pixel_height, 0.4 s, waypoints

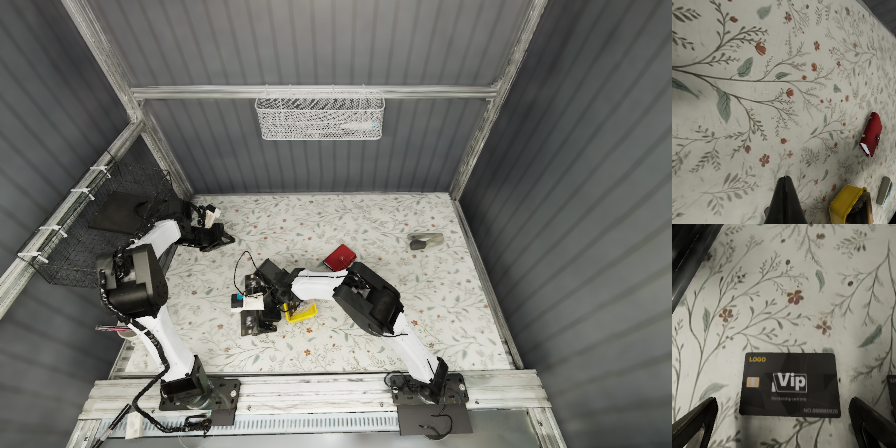R -256 856 321, -66 72 -21, -26 5 96, 94. L -367 787 566, 55 73 40, 80 -60 0, 0. Camera 886, 0 78 63, 100 1 0

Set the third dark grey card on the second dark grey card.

R268302084513497469501 L231240099500500500500
